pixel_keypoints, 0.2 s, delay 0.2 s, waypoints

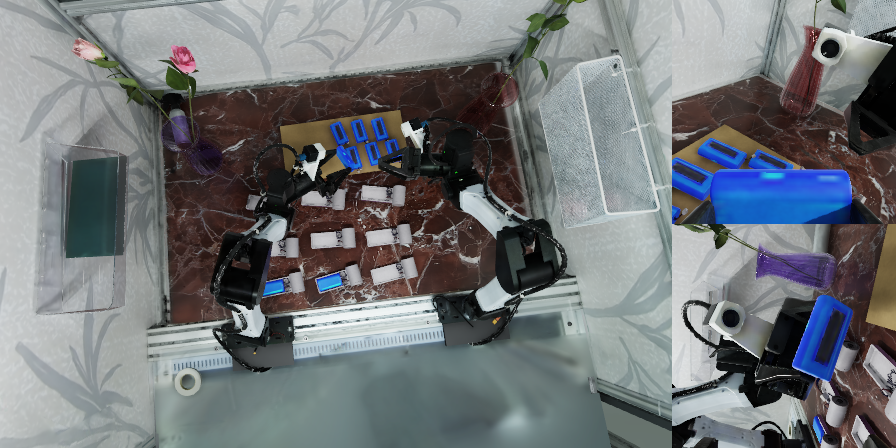R 120 -151 944, -99 -4 14, 14 0 99, 73. L 10 -164 985, 84 -51 16, 53 74 -41, 68. Camera 1103, 0 -16 -99

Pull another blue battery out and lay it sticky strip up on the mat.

R591411492544396481542414491 L470430480519416461506379445
